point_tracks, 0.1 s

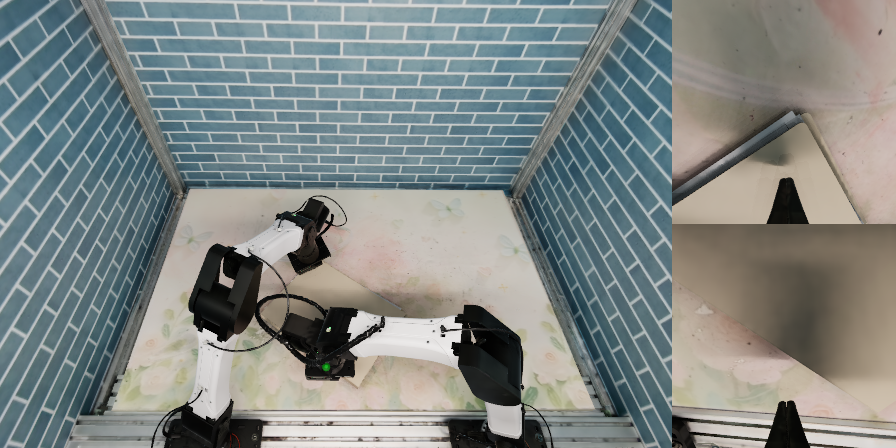R -21 334 812, -10 60 79, 100 5 9, 0. L -62 114 1008, 11 43 89, 89 -45 11, 0. Camera 896, 1 -63 -78
0: (331.7, 355.3, 0.717)
1: (322.5, 371.6, 0.812)
2: (331.3, 371.7, 0.813)
10: (306.0, 248.7, 0.901)
11: (317.1, 263.0, 1.010)
12: (310.8, 266.2, 1.007)

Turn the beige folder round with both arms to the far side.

0: (332.9, 356.1, 0.716)
1: (323.5, 372.5, 0.810)
2: (332.4, 372.6, 0.812)
10: (306.0, 248.8, 0.901)
11: (317.2, 263.0, 1.009)
12: (310.8, 266.3, 1.007)
